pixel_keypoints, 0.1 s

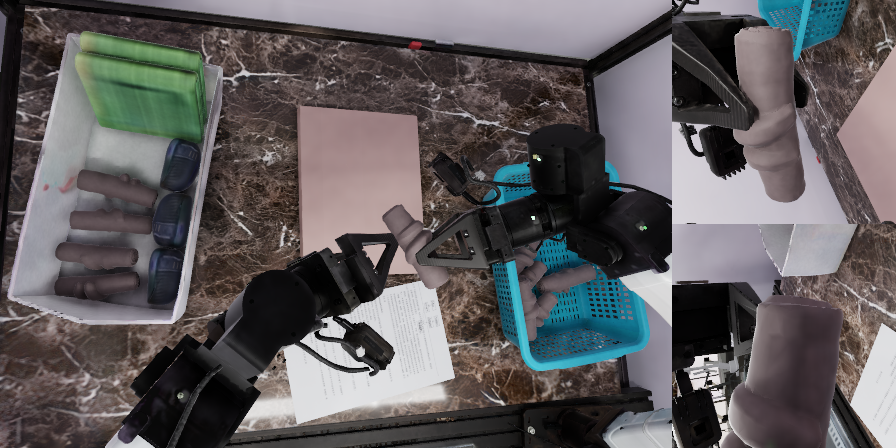R 112 38 502, -94 33 12, 11 -2 99, 39. L 36 35 469, 70 -40 59, -51 30 81, 80. Camera 702, 22 -13 -97

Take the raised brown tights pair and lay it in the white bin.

R681497496589547531587544453 L454620498510554500559522488
